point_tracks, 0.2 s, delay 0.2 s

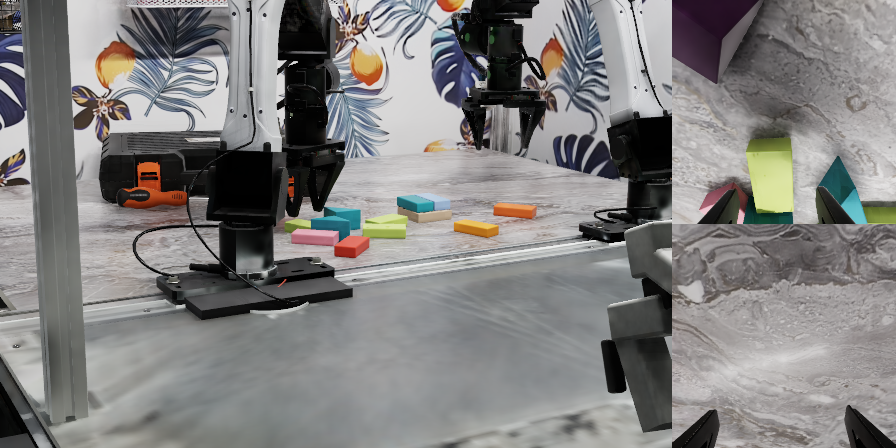R 280 -140 1809, 0 97 23, 97 -5 22, 81. L -43 -28 1513, 0 97 23, 65 -17 74, 50. Camera 360, 0 -97 -23
0: (504.7, 69.7, 1.781)
1: (473.7, 142.3, 1.797)
2: (530.1, 140.3, 1.820)
10: (305.4, 119.4, 1.485)
11: (322.2, 200.2, 1.539)
12: (288.7, 208.0, 1.487)

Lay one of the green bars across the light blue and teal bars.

0: (504.6, 69.8, 1.783)
1: (473.6, 142.3, 1.799)
2: (529.9, 140.3, 1.821)
10: (303.6, 120.7, 1.481)
11: (320.4, 201.5, 1.534)
12: (287.9, 209.6, 1.483)
